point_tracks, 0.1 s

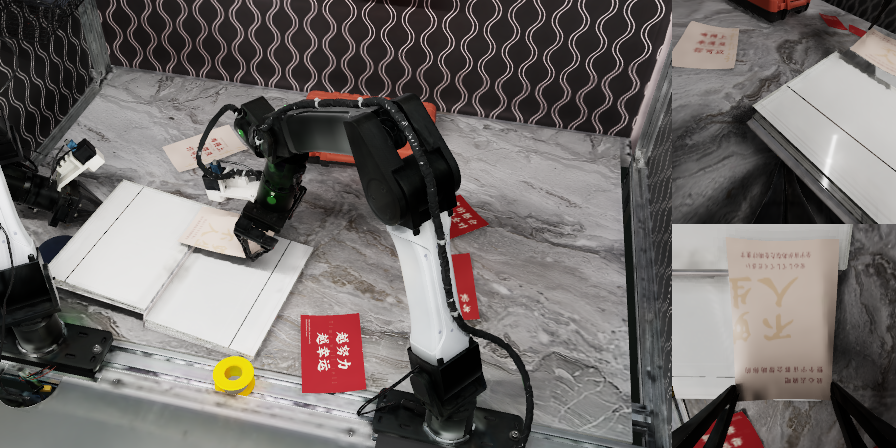R -117 17 1213, -27 64 72, 33 -65 69, 91. L -412 -22 1338, 81 29 51, 33 49 -80, 0. Camera 938, 0 -72 -70
0: (279.2, 184.5, 1.126)
1: (249.4, 258.2, 1.174)
2: (276.5, 212.9, 1.251)
10: (35.1, 190.8, 1.277)
11: (104.2, 214.4, 1.330)
12: (103.2, 209.0, 1.346)

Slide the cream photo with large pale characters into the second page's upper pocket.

0: (279.1, 186.2, 1.128)
1: (250.1, 259.5, 1.177)
2: (276.9, 215.4, 1.252)
